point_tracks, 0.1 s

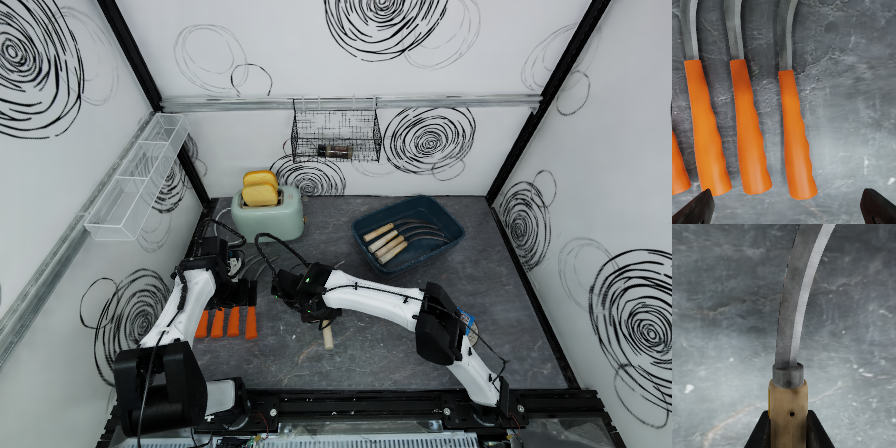R -33 239 822, 7 41 91, 98 -19 0, 20. L -272 213 831, 4 48 88, 100 -8 0, 87. Camera 883, 0 -65 -76
0: (318.5, 303.7, 0.713)
1: (317.0, 312.5, 0.822)
2: (331.3, 309.8, 0.822)
10: (221.6, 288.3, 0.726)
11: (257.2, 299.4, 0.831)
12: (218.5, 302.4, 0.832)

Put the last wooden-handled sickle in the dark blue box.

0: (333.1, 288.2, 0.708)
1: (333.6, 297.8, 0.818)
2: (340.9, 297.4, 0.817)
10: (218.9, 292.8, 0.708)
11: (255.0, 299.4, 0.820)
12: (215.2, 300.7, 0.819)
